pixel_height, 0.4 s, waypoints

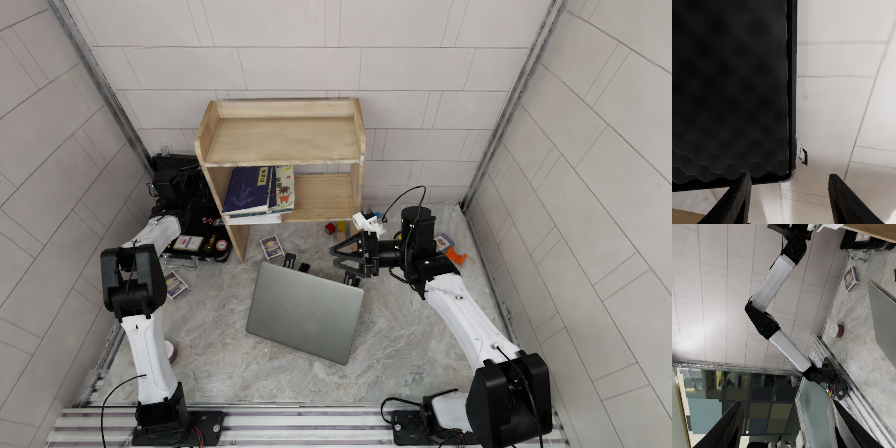R 6 578 399, -99 11 0, 11 98 17, 59. L -435 673 788, 6 18 98, 5 -98 17, 53. Camera 909, 0 76 65, 100 0 0

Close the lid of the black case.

R338257332500500500501 L202168246504495495501
